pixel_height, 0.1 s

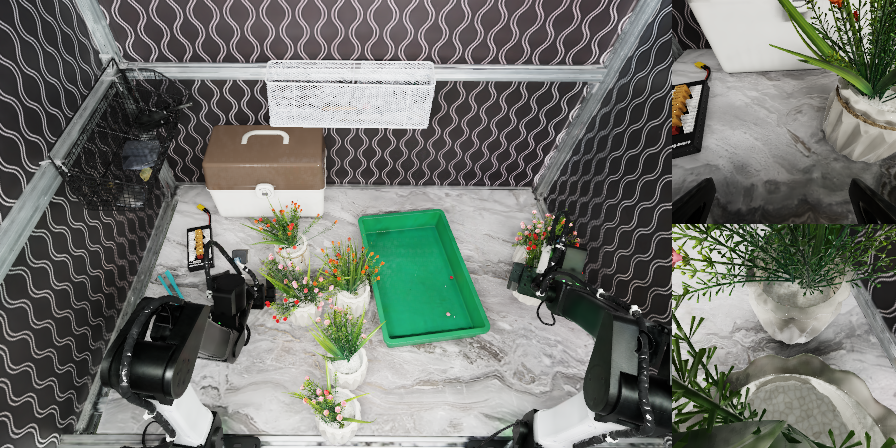R 486 822 498, 22 75 62, 94 0 -33, 92. L -210 831 513, 0 42 91, 100 4 -2, 99. Camera 894, 1 77 63, 100 -1 0

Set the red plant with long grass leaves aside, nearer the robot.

R562302096503532498494
